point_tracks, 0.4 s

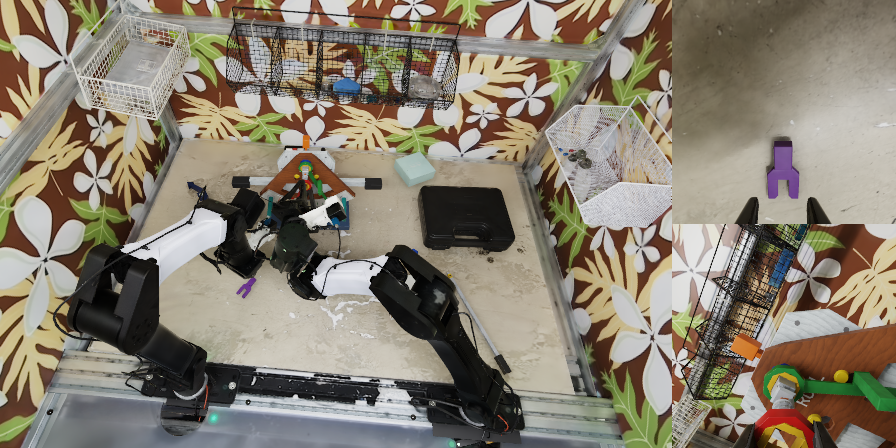R -72 -79 848, 18 -86 48, 43 51 75, 31. L -213 113 904, 1 52 85, 83 47 -30, 29. Camera 876, 3 -57 -82
0: (291.9, 235.3, 0.790)
1: (298.5, 182.4, 0.828)
2: (309.6, 195.5, 0.867)
10: (235.9, 247.6, 0.801)
11: (255.4, 276.0, 0.896)
12: (240.0, 265.7, 0.911)

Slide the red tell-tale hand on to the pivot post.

0: (292.6, 233.2, 0.792)
1: (302.6, 184.7, 0.843)
2: (307.0, 189.8, 0.858)
10: (235.9, 247.6, 0.801)
11: (255.4, 276.0, 0.896)
12: (240.1, 265.8, 0.911)
